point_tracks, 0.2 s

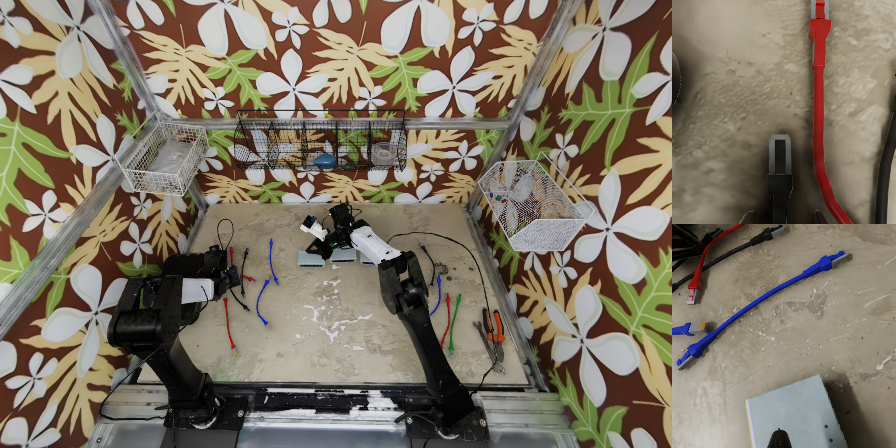R -95 95 1003, -79 36 49, 26 -53 81, 0. L -380 184 997, -20 4 98, 94 -28 20, 25. Camera 886, -2 -65 -76
0: (336.1, 239.6, 0.944)
1: (308.2, 252.5, 0.995)
2: (310.1, 249.1, 1.011)
10: (221.1, 281.7, 0.880)
11: (234.3, 274.4, 1.002)
12: (221.2, 278.4, 0.993)

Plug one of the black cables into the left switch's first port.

0: (336.1, 239.6, 0.943)
1: (308.2, 252.5, 0.995)
2: (310.1, 249.1, 1.011)
10: (221.1, 281.7, 0.880)
11: (234.4, 274.3, 1.002)
12: (221.3, 278.3, 0.993)
